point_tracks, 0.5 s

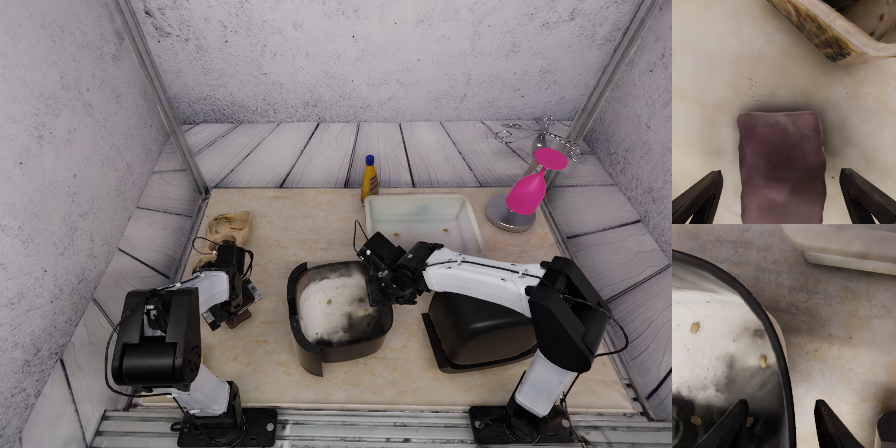R 113 171 878, -11 38 92, 98 -9 16, 47. L -271 219 948, -20 42 88, 76 -50 41, 84. Camera 880, -3 -65 -76
0: (396.0, 283.6, 0.768)
1: (369.6, 296.7, 0.873)
2: (396.2, 293.4, 0.883)
10: (229.4, 297.1, 0.842)
11: (249.3, 296.6, 0.969)
12: (214.0, 320.5, 0.926)

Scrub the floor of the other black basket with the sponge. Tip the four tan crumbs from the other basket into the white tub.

0: (397.0, 286.1, 0.772)
1: (370.9, 299.8, 0.876)
2: (397.3, 296.0, 0.887)
10: (230.2, 297.8, 0.845)
11: (250.7, 297.9, 0.973)
12: (214.9, 321.7, 0.930)
